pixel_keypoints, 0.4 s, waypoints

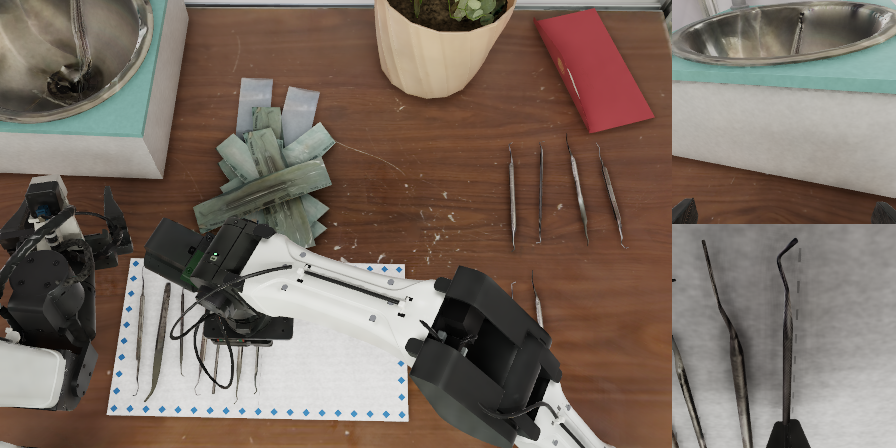R -100 137 833, -1 41 91, 100 2 0, 3. L -340 -28 828, -23 -79 56, 97 -15 18, 92. Camera 850, 1 -40 -92

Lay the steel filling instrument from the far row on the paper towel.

R408625499412665499426666499 L235585500
